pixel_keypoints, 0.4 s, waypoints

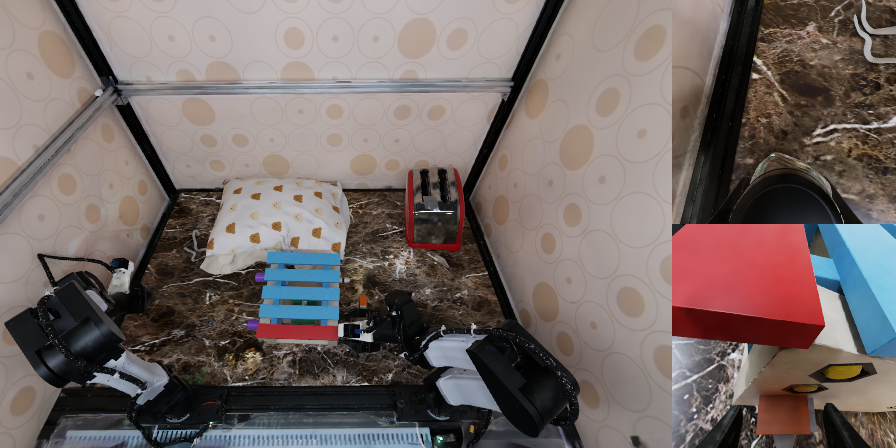R 22 277 824, -85 12 51, 3 -96 28, 59. L -562 206 897, -4 2 100, 99 -10 4, 47. Camera 866, 0 -64 -76

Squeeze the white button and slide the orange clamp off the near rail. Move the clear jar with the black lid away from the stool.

R551659500508682498509630501 L277622503314605503293608502
